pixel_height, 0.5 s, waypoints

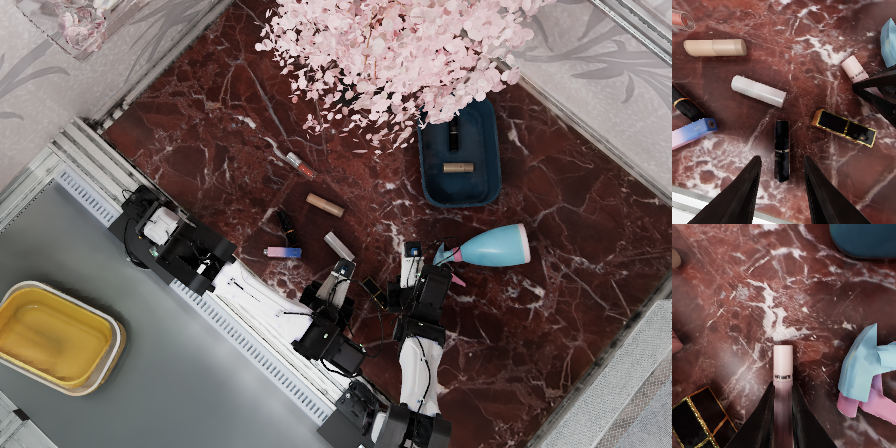R 158 1322 96, -4 85 52, 100 1 7, 17. L 5 1283 63, 23 85 48, 90 1 -44, 44. Camera 1336, 1 99 16, 100 -1 0

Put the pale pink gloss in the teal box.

R407283031491500500483 L333291051501500501501
